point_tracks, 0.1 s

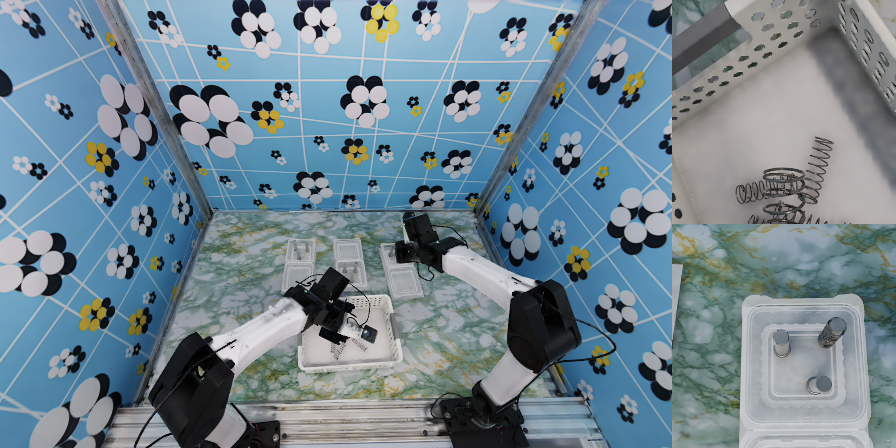R 221 86 906, -8 7 99, 99 -7 8, 25. L 46 288 760, 55 54 64, -40 84 -36, 15. Camera 878, 1 -66 -75
0: (417.9, 251.7, 0.787)
1: (397.5, 251.0, 0.905)
2: (410.9, 249.9, 0.908)
10: (328.1, 315.6, 0.682)
11: (350.6, 336.4, 0.753)
12: (355.5, 323.7, 0.766)

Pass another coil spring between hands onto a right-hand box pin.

0: (419.1, 257.5, 0.768)
1: (391.6, 254.9, 0.877)
2: (404.4, 251.7, 0.890)
10: (322.0, 305.2, 0.696)
11: (354.0, 319.8, 0.760)
12: (355.9, 312.4, 0.766)
